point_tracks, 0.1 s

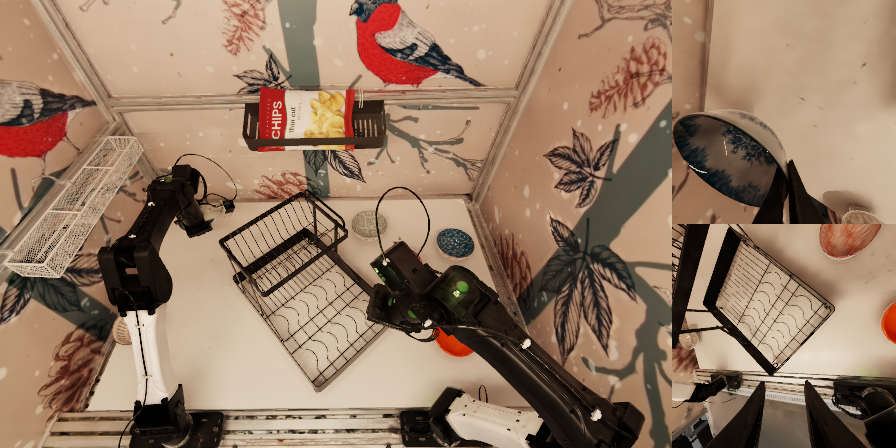R 89 181 656, -28 34 90, 93 33 16, 40. L -413 18 985, -10 41 91, 47 82 -32, 4. Camera 882, -2 -64 -77
0: (407.2, 306.0, 0.548)
1: (365.8, 307.9, 0.651)
2: (392.2, 316.3, 0.661)
10: (190.1, 212.7, 0.877)
11: (203.7, 233.0, 0.982)
12: (201.0, 226.5, 0.989)

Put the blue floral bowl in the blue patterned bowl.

0: (408.8, 306.9, 0.544)
1: (367.5, 309.8, 0.647)
2: (394.0, 318.2, 0.656)
10: (181.4, 203.5, 0.827)
11: (198.2, 221.8, 0.938)
12: (196.1, 216.0, 0.943)
